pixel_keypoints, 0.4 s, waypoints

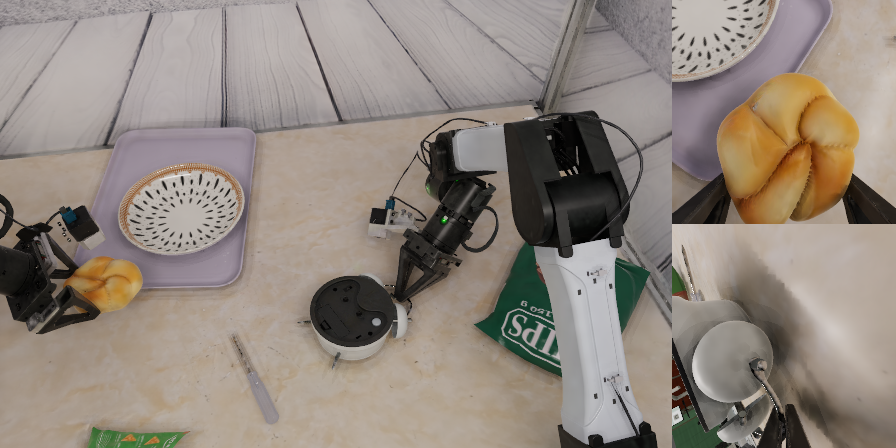R 100 103 836, -53 83 15, 50 17 85, 5. L -354 93 772, 46 33 83, 56 62 -56, 77. Camera 718, 0 -66 -75

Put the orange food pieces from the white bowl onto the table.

R611504500564602502570603498 L113670406201713438169642424
